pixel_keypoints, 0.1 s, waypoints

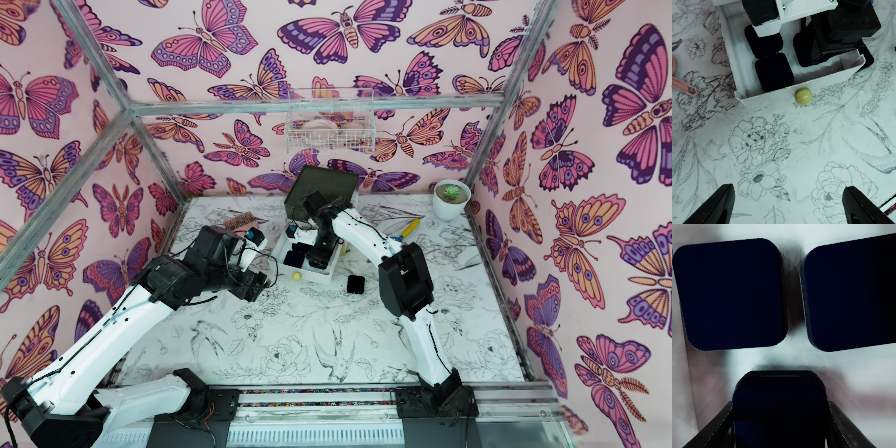R -55 102 931, -25 55 80, 30 -74 61, 58. L -200 127 740, 33 14 93, 83 42 -36, 70. Camera 895, -2 -63 -78

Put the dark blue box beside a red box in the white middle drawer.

R491523503478565508486538500 L387578500432589502408565498
